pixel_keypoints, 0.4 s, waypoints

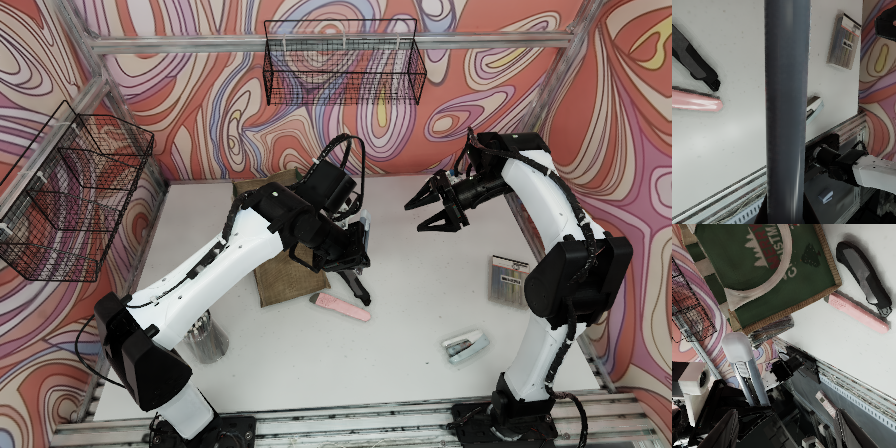R 168 -16 721, -84 40 36, 54 71 45, 60. L 50 73 661, 57 42 70, 82 -29 -49, 14. Camera 827, 0 -62 -78

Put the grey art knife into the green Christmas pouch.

R663445589602447611613487594 L453457484486489530478496509
